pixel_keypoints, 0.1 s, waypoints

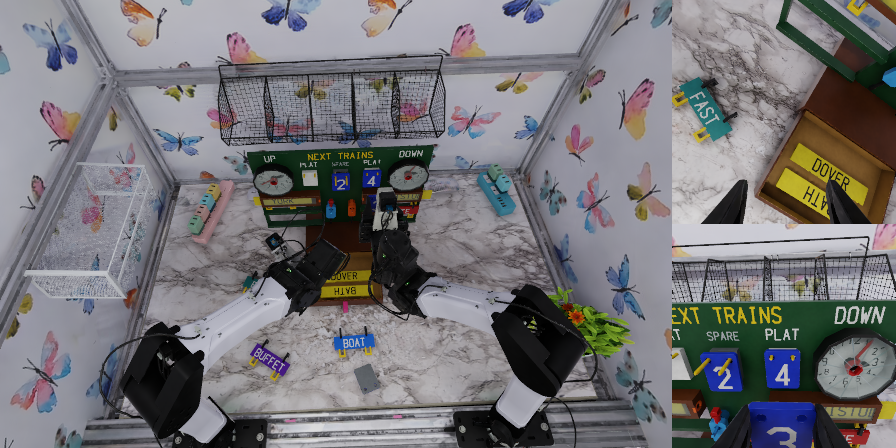R 95 -51 854, -7 -83 55, 100 -5 4, 43. L -84 110 894, -15 -8 99, 80 -60 7, 53. Camera 945, -2 -57 -82

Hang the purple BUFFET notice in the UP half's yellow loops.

R537532503522465506544464503 L461604498469574500447600498
